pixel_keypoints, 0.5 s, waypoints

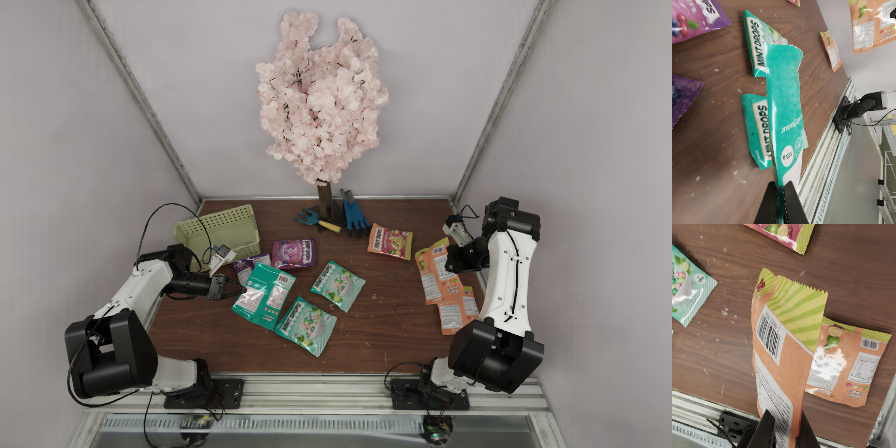R 307 115 728, -19 44 88, 97 -5 24, 13. L -269 188 776, 85 24 46, 49 -9 -86, 4. Camera 871, -2 -65 -76

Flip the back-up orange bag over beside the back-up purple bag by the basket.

R650528456628552475636549463 L405564467446596448447589439
